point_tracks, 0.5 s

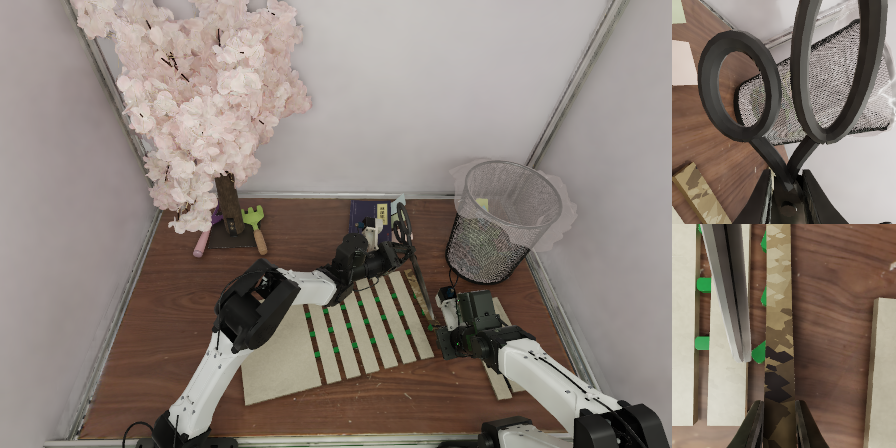R 260 270 899, -14 25 96, 97 -18 18, 21. L 184 70 963, 89 -23 39, 27 -41 -87, 22. Camera 888, 2 -66 -75
0: (469.7, 340.6, 0.784)
1: (437.7, 340.2, 0.895)
2: (453.6, 336.1, 0.903)
10: (367.9, 264.6, 0.917)
11: (412.3, 248.8, 0.944)
12: (405.0, 254.5, 0.981)

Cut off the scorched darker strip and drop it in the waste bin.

0: (469.7, 340.6, 0.784)
1: (441.8, 339.1, 0.897)
2: (449.5, 337.1, 0.901)
10: (368.1, 268.4, 0.927)
11: (409.6, 254.9, 0.968)
12: (406.0, 257.5, 0.985)
